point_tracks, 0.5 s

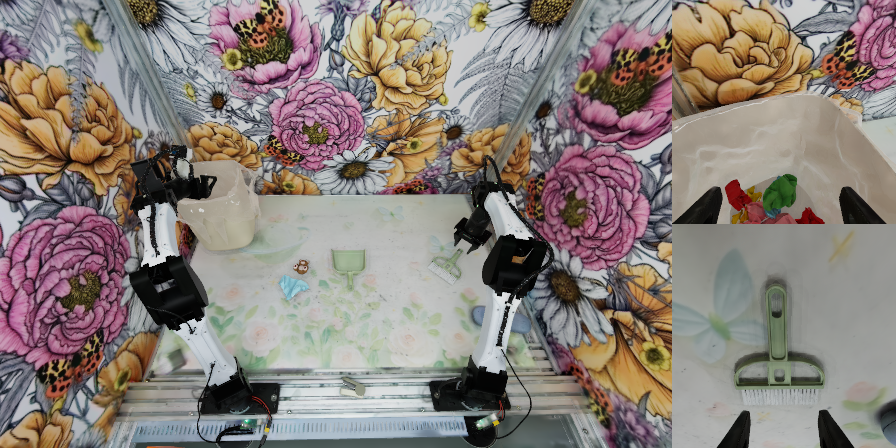R 432 78 966, -7 69 72, 71 54 -45, 41. L -415 -142 879, 22 -44 87, 97 15 -17, 76. Camera 884, 0 -64 -77
0: (478.1, 222.7, 0.879)
1: (454.8, 241.9, 0.979)
2: (471.2, 252.3, 0.952)
10: (174.2, 191.1, 0.774)
11: (216.1, 180.1, 0.870)
12: (188.4, 176.2, 0.887)

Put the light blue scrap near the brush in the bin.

0: (478.1, 222.7, 0.879)
1: (454.7, 241.8, 0.980)
2: (471.3, 252.3, 0.952)
10: (179.9, 188.9, 0.733)
11: (225.3, 177.6, 0.829)
12: (190.4, 172.5, 0.846)
